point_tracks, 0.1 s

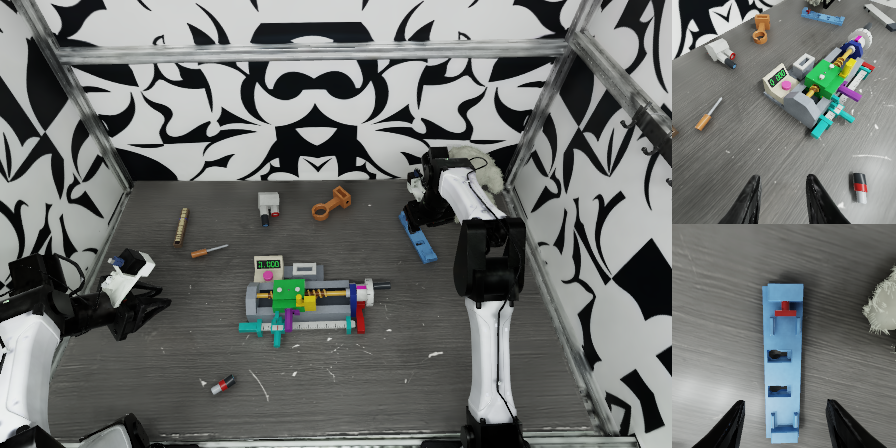R 224 4 1034, -4 45 89, 96 -24 16, 59. L -332 138 750, 60 -6 80, 67 57 -47, 30. Camera 861, 0 -64 -77
0: (434.6, 202.2, 0.927)
1: (408.4, 229.0, 1.028)
2: (436.6, 221.8, 1.041)
10: (89.0, 312.7, 0.654)
11: (165.3, 306.6, 0.738)
12: (152.8, 289.1, 0.762)

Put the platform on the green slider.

0: (432.5, 203.4, 0.935)
1: (406.9, 229.8, 1.036)
2: (434.6, 222.6, 1.048)
10: (89.0, 312.8, 0.654)
11: (165.3, 306.6, 0.738)
12: (152.8, 289.0, 0.762)
